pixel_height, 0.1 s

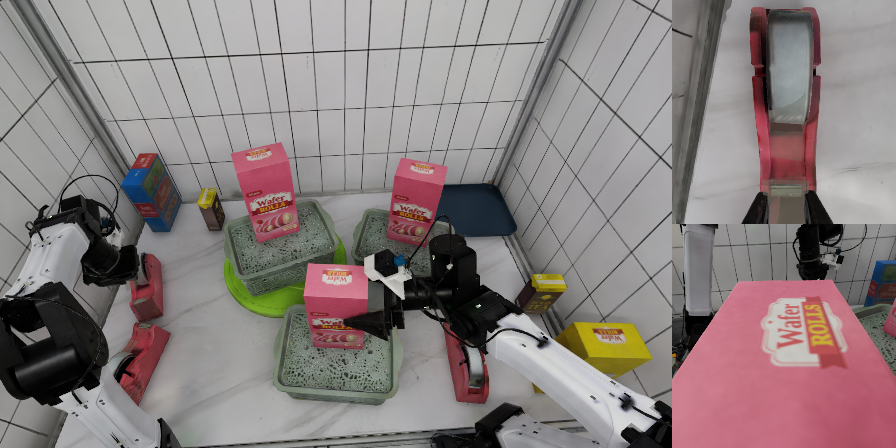R 17 561 314, -98 21 6, 7 1 100, 92. L -501 689 442, -8 98 20, 94 1 34, 22. Camera 818, -2 75 66, 100 2 0

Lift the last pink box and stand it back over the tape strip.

R352298253500501500499 L132282115496500498494
